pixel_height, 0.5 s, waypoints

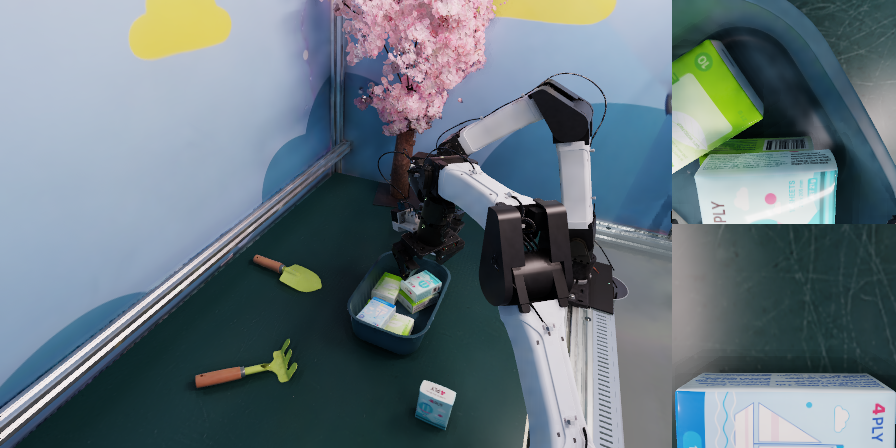R 257 630 866, -15 94 -31, -85 4 53, 65. L 186 567 683, -5 99 13, 86 -3 51, 92. Camera 651, 0 56 83, 100 0 0

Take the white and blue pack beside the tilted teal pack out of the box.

R433240021501500502521 L419281049498500502501
